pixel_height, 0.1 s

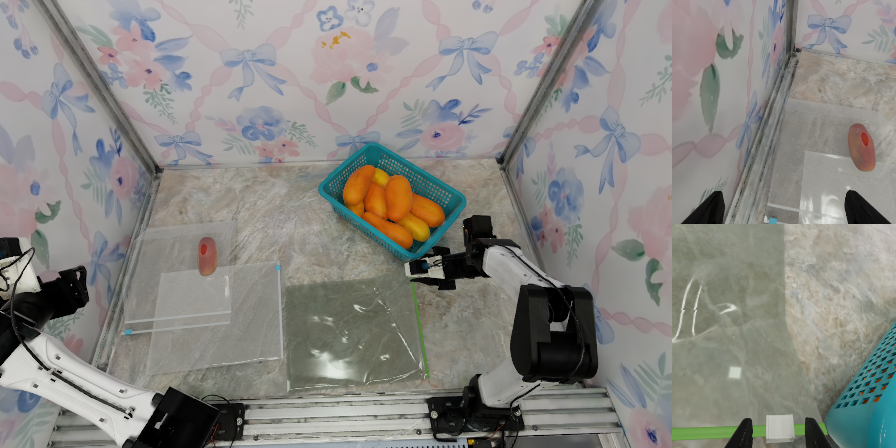R 193 840 402, -71 69 18, -8 -33 94, 29. L -504 600 281, -22 54 81, 96 -2 28, 73. Camera 918, -1 84 55, 100 1 0

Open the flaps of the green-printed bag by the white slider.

R413274071492498500501 L058278318500500500501
